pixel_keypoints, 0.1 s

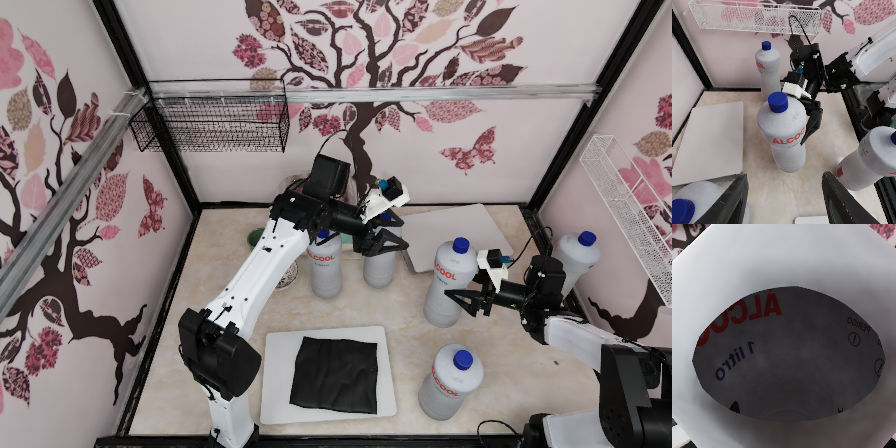R 272 131 839, -90 -20 40, 43 -60 67, 77. L 125 19 715, 92 25 32, 4 74 -67, 54. Camera 918, -2 -66 -75

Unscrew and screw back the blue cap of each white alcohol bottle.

R659587503601590499603560466 L508491500566538497560493503
